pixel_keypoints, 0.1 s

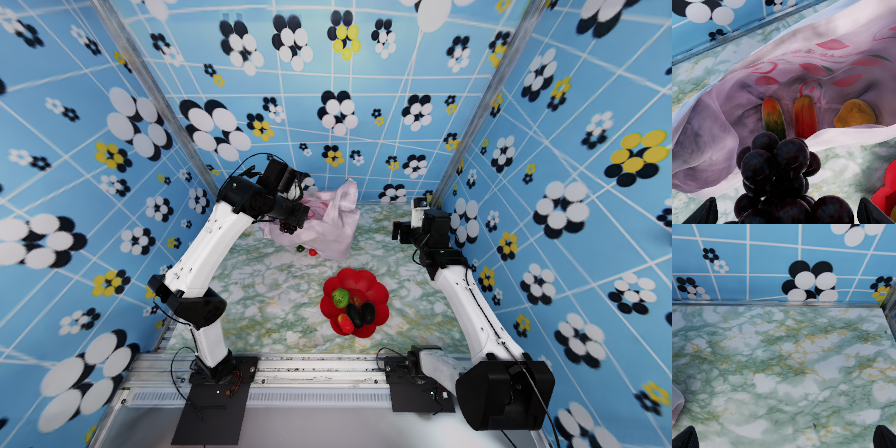R 253 3 703, -1 -35 94, 100 -1 0, 92. L -134 -36 648, 15 8 99, 93 34 -17, 77. Camera 799, 0 -64 -77

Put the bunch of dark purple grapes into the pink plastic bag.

R585523500 L463473629481486612467478601
